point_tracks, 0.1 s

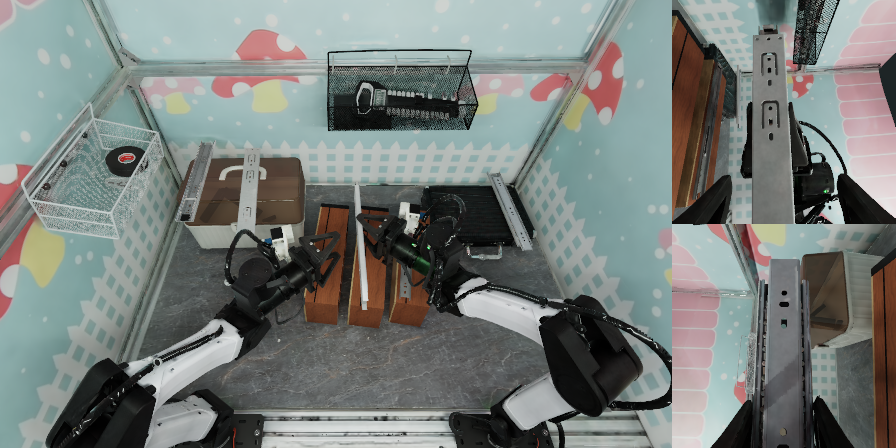R 60 2 791, -79 -47 38, 1 61 79, 41. L -5 50 738, 77 -53 36, 0 -57 -82, 72. Camera 873, 1 -63 -78
0: (409.7, 252.2, 0.745)
1: (363.5, 216.6, 0.767)
2: (362.2, 233.1, 0.815)
10: (286.6, 282.0, 0.694)
11: (333.5, 236.2, 0.700)
12: (333.9, 259.0, 0.775)

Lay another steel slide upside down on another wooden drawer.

0: (410.3, 248.9, 0.740)
1: (363.7, 217.2, 0.772)
2: (362.9, 222.5, 0.788)
10: (286.9, 282.1, 0.695)
11: (334.0, 236.5, 0.701)
12: (334.2, 259.4, 0.776)
